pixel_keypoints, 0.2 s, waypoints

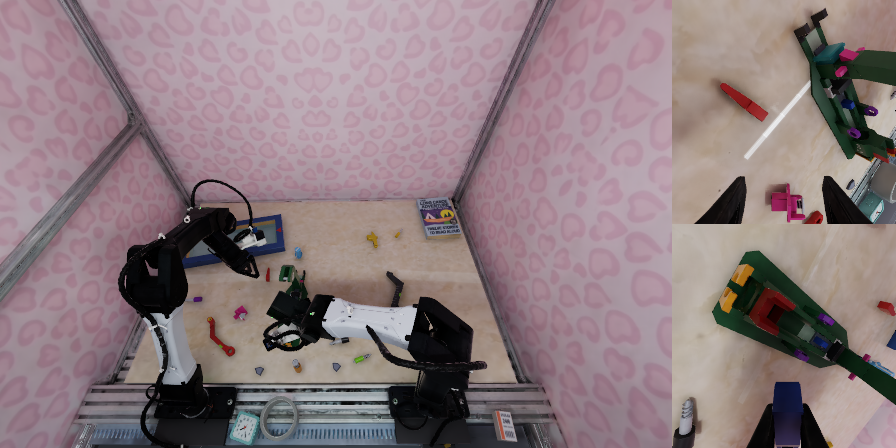R -93 273 801, -20 27 94, -49 -86 14, 18. L -274 158 914, 50 70 52, 64 11 -76, 56. Camera 884, -2 -64 -77

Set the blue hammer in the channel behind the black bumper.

R469630514463636509459629504 L391536500420575504413568496
